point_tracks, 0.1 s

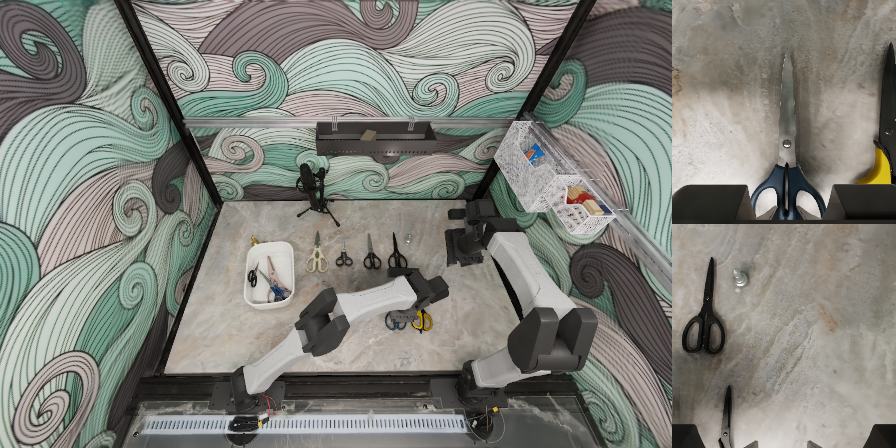R 370 126 839, -1 29 96, 100 -2 1, 41. L 190 304 856, -6 36 93, 100 4 5, 14. Camera 878, 0 -65 -76
0: (475.0, 258.4, 0.724)
1: (445.9, 265.1, 0.838)
2: (465.4, 264.7, 0.839)
10: (407.9, 318.9, 0.744)
11: (401.6, 320.4, 0.856)
12: (390.9, 320.2, 0.855)

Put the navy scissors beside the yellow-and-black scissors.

0: (475.0, 258.4, 0.724)
1: (446.0, 265.0, 0.838)
2: (465.3, 264.7, 0.839)
10: (406.1, 319.7, 0.753)
11: (400.8, 320.8, 0.867)
12: (385.7, 320.4, 0.863)
